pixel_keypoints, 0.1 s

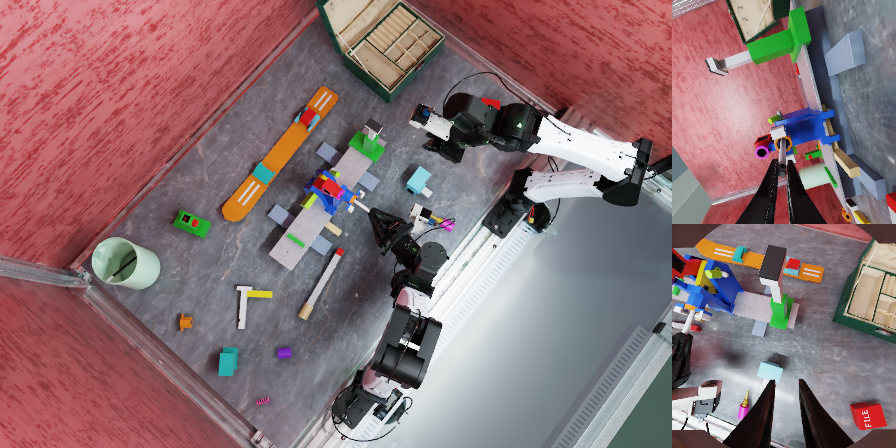R 214 -189 1184, -52 -2 85, 35 -92 19, 22. L 91 -23 1223, -63 -73 24, -18 44 88, 7. Camera 1323, 0 -20 -98

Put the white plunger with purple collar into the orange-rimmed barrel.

R631367500590391499596363501 L570542507535490499537485503
